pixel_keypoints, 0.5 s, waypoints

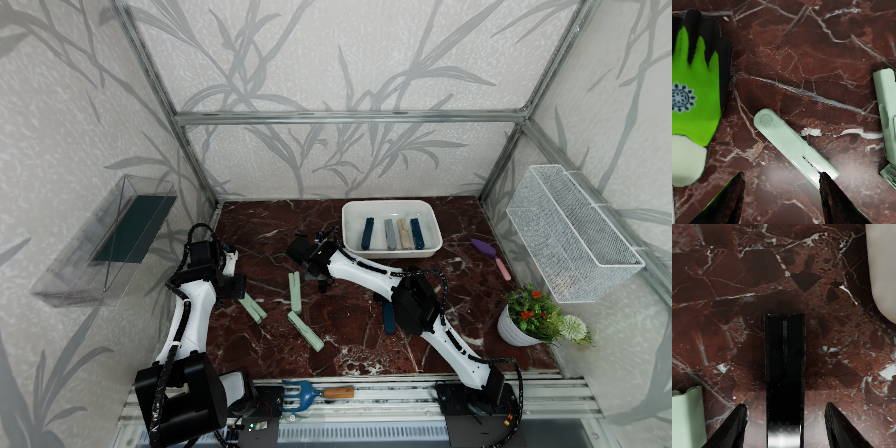R -44 152 950, 1 19 98, 100 -2 0, 53. L -298 188 833, 0 27 96, 100 -1 0, 54. Camera 882, -1 -64 -77

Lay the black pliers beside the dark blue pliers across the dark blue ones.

R485576537475577532499576532 L383591500413595500385595500
